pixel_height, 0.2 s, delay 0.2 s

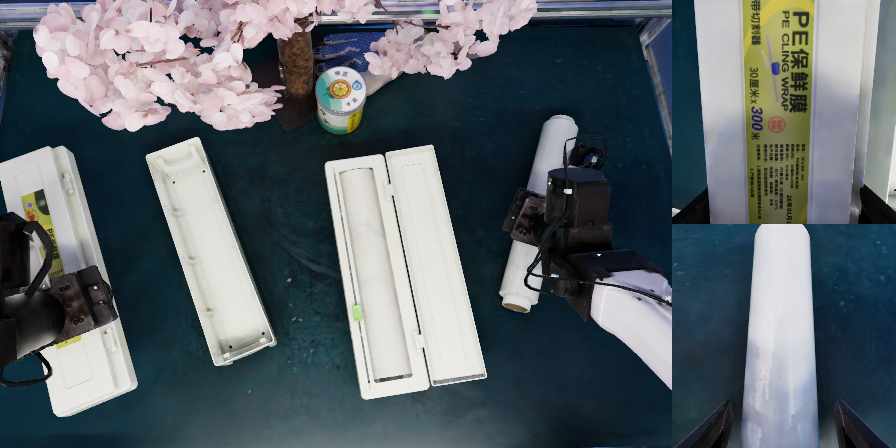R 318 726 254, 21 77 60, 95 0 -33, 70. L -327 623 93, -12 95 29, 92 0 38, 86. Camera 769, 0 95 30, 100 0 0

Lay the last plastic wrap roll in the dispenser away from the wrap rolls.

R541210036499499500499 L070306146500500500459
